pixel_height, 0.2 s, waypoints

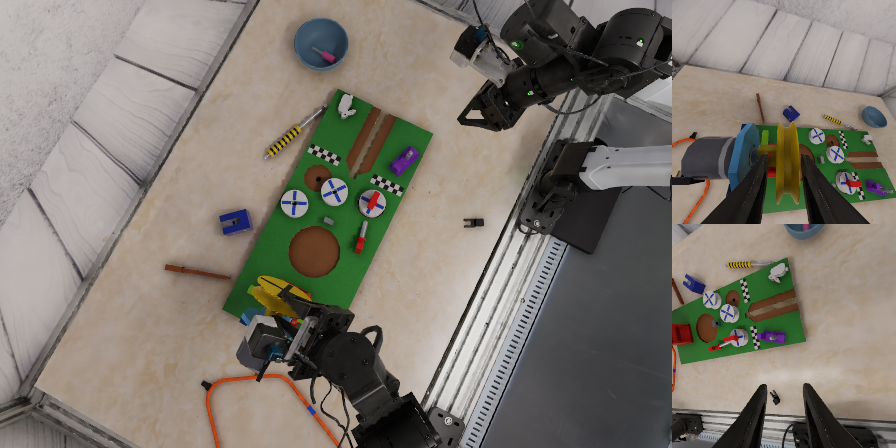R 228 647 277, -45 89 3, 61 28 74, 38. L -72 597 -47, -68 54 50, 46 -22 86, 33. Camera 845, 0 99 13, 100 0 0

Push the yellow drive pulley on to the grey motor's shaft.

R471111198500500500499 L285314242499500500500
